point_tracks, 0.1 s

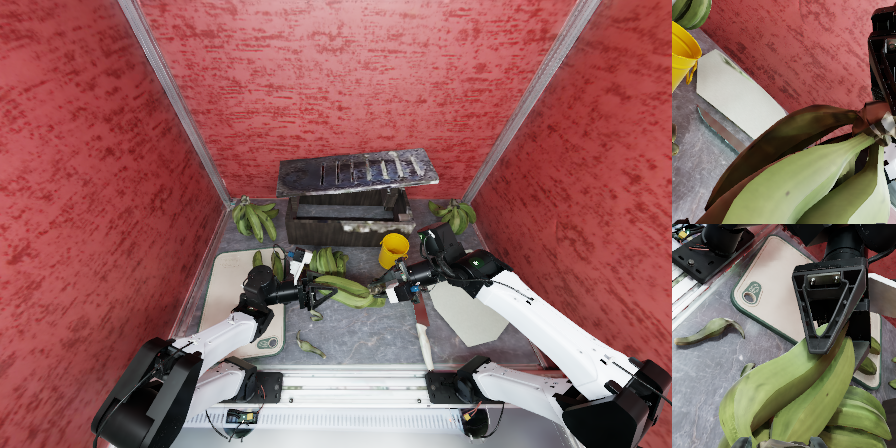R 100 161 565, -88 38 30, -36 -93 11, 22. L -16 169 638, 98 -11 17, 18 14 -97, 73. Camera 797, 1 -63 -77
0: (425.0, 273.8, 0.529)
1: (380.0, 297.2, 0.563)
2: (373.5, 281.1, 0.567)
10: (286.4, 291.6, 0.617)
11: (333.0, 291.8, 0.593)
12: (327.7, 278.5, 0.683)

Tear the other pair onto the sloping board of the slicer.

0: (425.0, 273.8, 0.529)
1: (379.1, 295.1, 0.563)
2: (374.3, 283.1, 0.567)
10: (286.7, 289.9, 0.616)
11: (333.0, 288.5, 0.598)
12: (328.4, 277.0, 0.674)
